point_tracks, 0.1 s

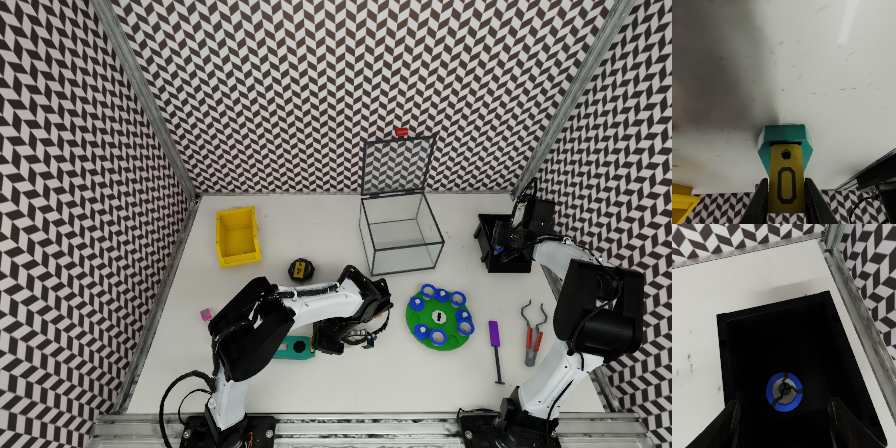R 489 29 973, 17 -7 98, 97 17 -15, 59. L -47 285 833, -44 56 70, -6 76 -64, 25. Camera 886, -1 -63 -77
0: (523.3, 238.8, 0.855)
1: (493.1, 231.6, 0.979)
2: (522.3, 236.5, 0.967)
10: (338.3, 323.4, 0.748)
11: (315.7, 350.3, 0.818)
12: (317.5, 332.0, 0.847)

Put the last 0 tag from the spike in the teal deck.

0: (523.3, 238.9, 0.855)
1: (493.0, 231.6, 0.979)
2: (522.4, 236.5, 0.967)
10: (338.3, 323.5, 0.751)
11: (316.0, 349.6, 0.822)
12: (317.6, 332.8, 0.849)
